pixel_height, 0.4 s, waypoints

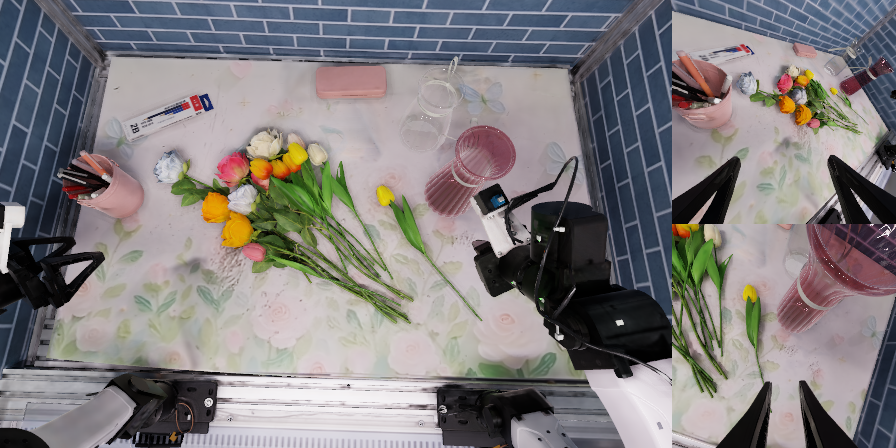R 247 568 124, -7 86 51, 89 -18 42, 29. L -398 561 109, 57 57 59, 82 -45 -35, 92. Camera 747, 1 96 26, 100 -1 0

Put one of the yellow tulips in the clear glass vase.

R483256189475497492499 L082255195499503494500
